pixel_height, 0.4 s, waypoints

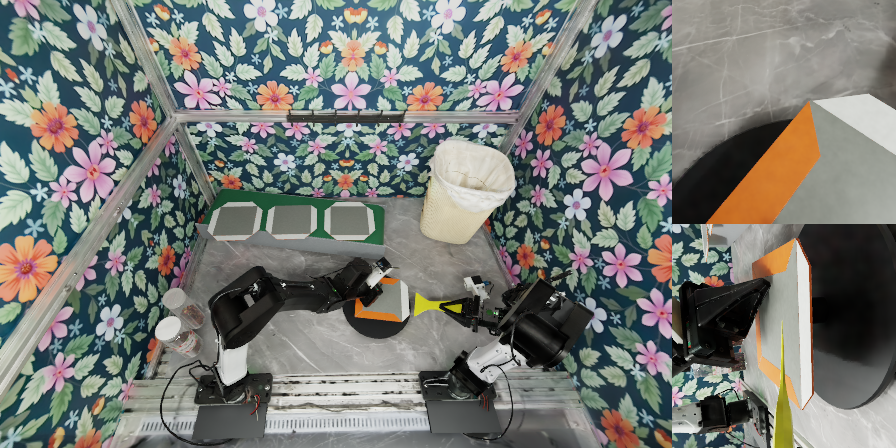R 318 765 324, -86 35 37, 35 93 -7, 7. L 146 809 417, 69 60 42, 52 0 -85, 0. Camera 898, 1 77 64, 100 -1 0

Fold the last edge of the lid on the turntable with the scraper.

R441311094495491480493 L378287079497499505500
